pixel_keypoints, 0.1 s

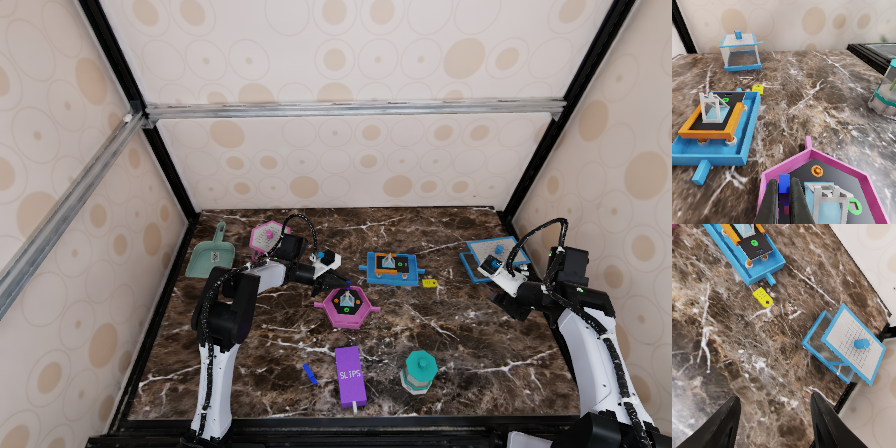R 388 157 812, -22 7 97, 63 -75 19, 51. L 25 167 962, 96 23 14, -8 74 -67, 6. Camera 907, -1 -67 -74

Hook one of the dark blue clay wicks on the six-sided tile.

R700608500652617499670578501 L467577507507593509508586503
